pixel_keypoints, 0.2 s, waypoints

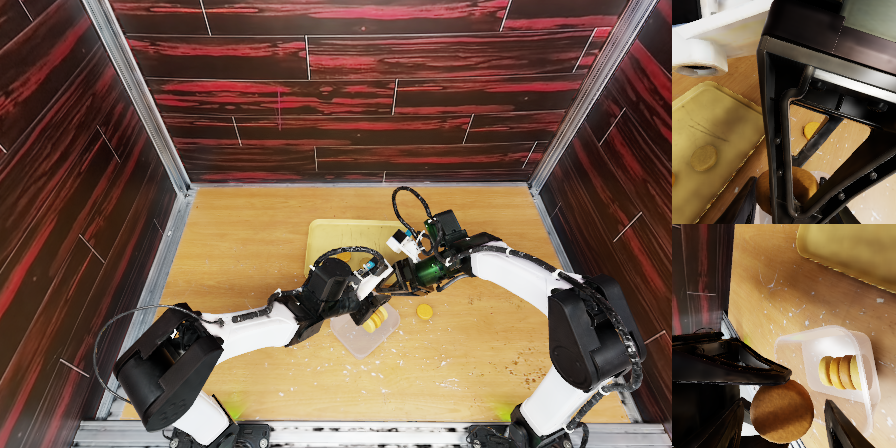R 115 148 832, -80 44 41, 55 26 79, 57. L 99 151 829, 76 -5 65, 51 67 -54, 41. Camera 885, -1 -62 -78

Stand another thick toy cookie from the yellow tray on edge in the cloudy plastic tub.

R605551499549582501566584509 L502618499548619503534591499
